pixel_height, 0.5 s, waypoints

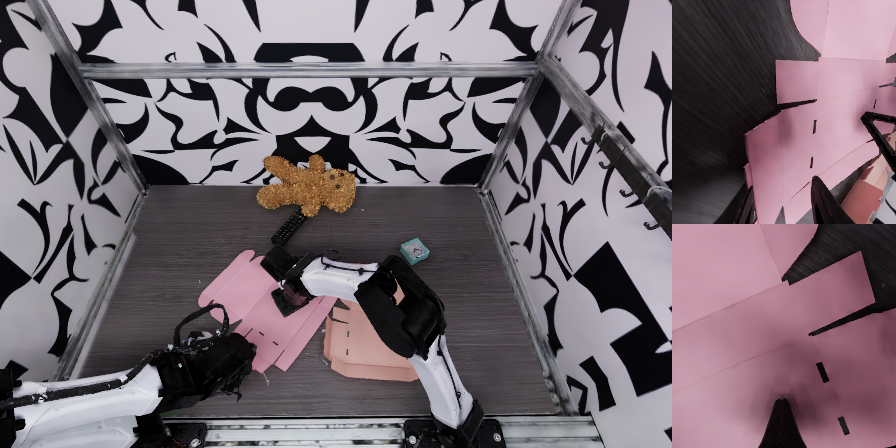R -104 862 437, -19 95 25, 82 1 57, 0. L -194 841 290, 23 80 55, 45 -59 67, 41. Camera 878, 1 78 63, 100 -1 0

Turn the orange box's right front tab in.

R295304007499500497500 L251356034490502504468
